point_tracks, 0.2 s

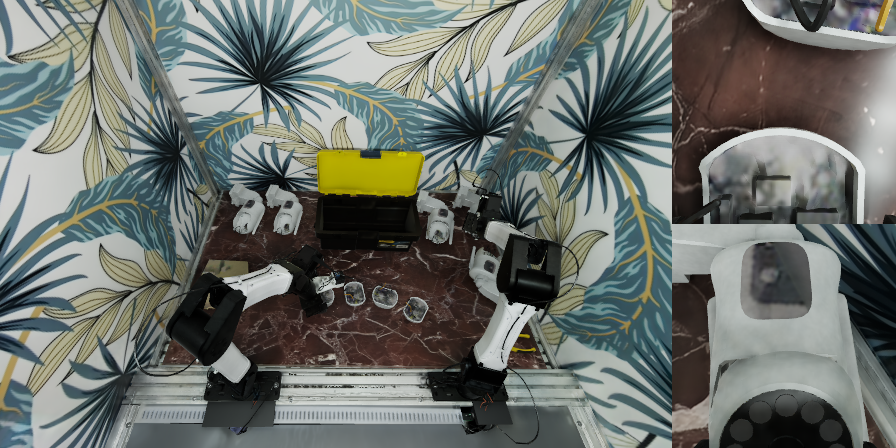R 531 5 1026, 41 -2 91, 87 31 -38, 61. L -56 239 902, 32 49 81, 31 75 -58, 85. Camera 884, 0 -62 -79
0: (482.8, 226.2, 0.916)
1: (468.8, 221.9, 1.041)
2: (492.4, 228.8, 1.010)
10: (303.2, 286.3, 0.805)
11: (323.1, 313.0, 0.872)
12: (314.3, 283.7, 0.933)

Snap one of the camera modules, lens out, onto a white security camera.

0: (482.5, 226.4, 0.917)
1: (469.5, 222.6, 1.041)
2: (489.9, 228.2, 1.015)
10: (303.2, 286.2, 0.805)
11: (323.2, 313.1, 0.872)
12: (314.3, 283.6, 0.933)
